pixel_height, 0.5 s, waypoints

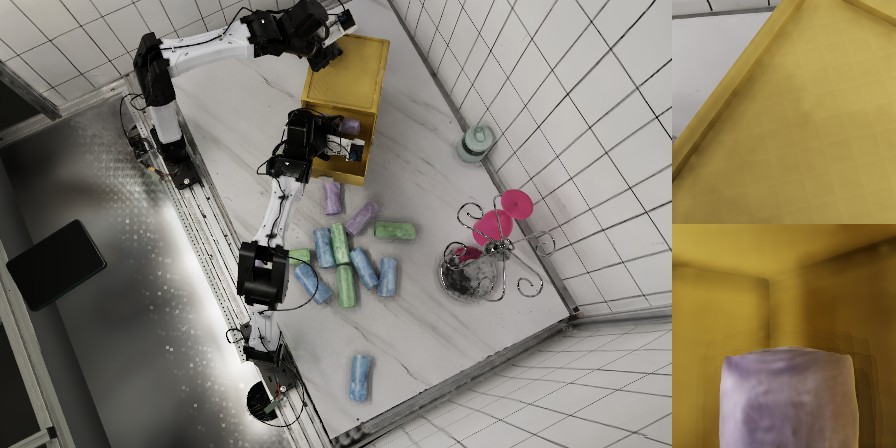R 7 1207 537, 55 52 65, -11 82 -56, 29. L 4 1155 707, 63 73 26, 38 0 -92, 0. Camera 1391, 0 97 23, 100 0 0

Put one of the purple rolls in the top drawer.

R340121185504501499484 L336054227498500504500
